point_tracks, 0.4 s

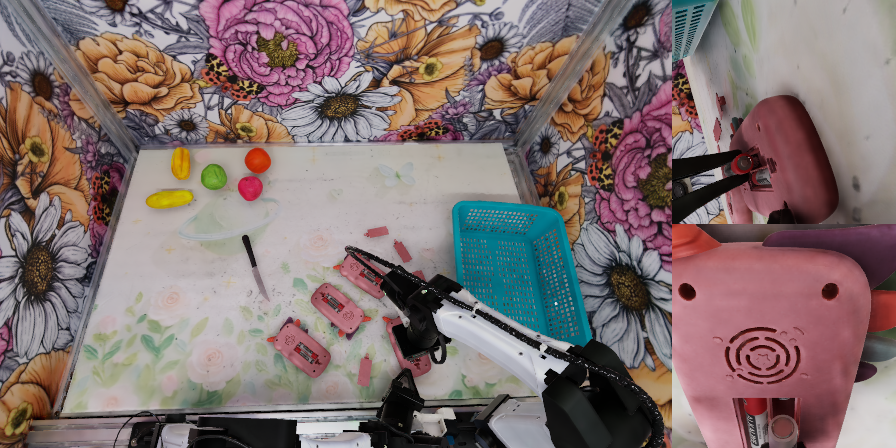R 172 269 771, 4 61 79, 95 -26 15, 9. L 149 317 754, 34 -46 82, -25 80 55, 0. Camera 843, 1 -48 -88
0: (424.1, 327.5, 0.677)
1: (409.4, 351.2, 0.769)
2: (421.9, 346.9, 0.774)
10: (395.2, 427.2, 0.655)
11: (405.2, 377.2, 0.759)
12: (408.5, 371.8, 0.748)

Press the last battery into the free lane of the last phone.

0: (423.9, 327.6, 0.678)
1: (407.2, 352.3, 0.769)
2: (424.2, 346.5, 0.775)
10: (392.9, 426.2, 0.667)
11: (402.0, 379.2, 0.774)
12: (405.7, 373.7, 0.764)
